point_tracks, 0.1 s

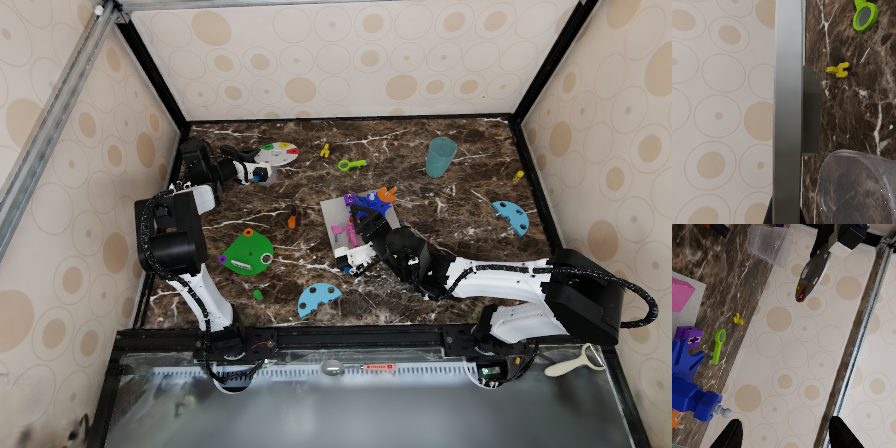R 56 -20 833, -51 -63 59, -38 -45 -81, 55. L -221 -198 977, 61 -54 58, 6 76 64, 4. Camera 923, -2 -47 -88
0: (390.4, 249.4, 0.762)
1: (364.8, 222.5, 0.863)
2: (354.3, 207.6, 0.802)
10: (221.5, 172.1, 0.907)
11: (257.1, 156.3, 0.985)
12: (255.3, 148.6, 0.969)

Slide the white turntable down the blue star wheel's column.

0: (385.0, 247.8, 0.752)
1: (362.0, 217.2, 0.850)
2: (352.6, 201.7, 0.787)
10: (231.1, 175.2, 0.872)
11: (267.1, 165.2, 0.960)
12: (265.9, 158.0, 0.951)
